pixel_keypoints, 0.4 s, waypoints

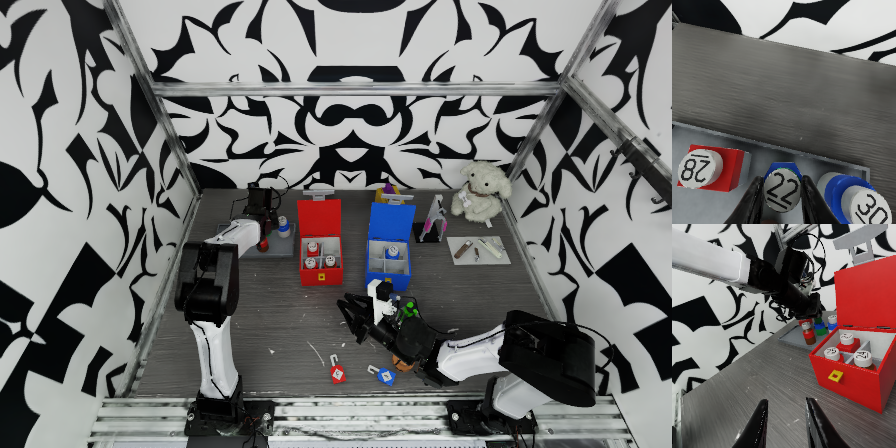R 23 183 773, -77 -51 40, 60 -34 73, 25. L -238 -17 1045, -18 -10 98, 97 -19 16, 25. Camera 892, 1 -63 -78

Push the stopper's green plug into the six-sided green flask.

R551663500 L425498502436491503418496501
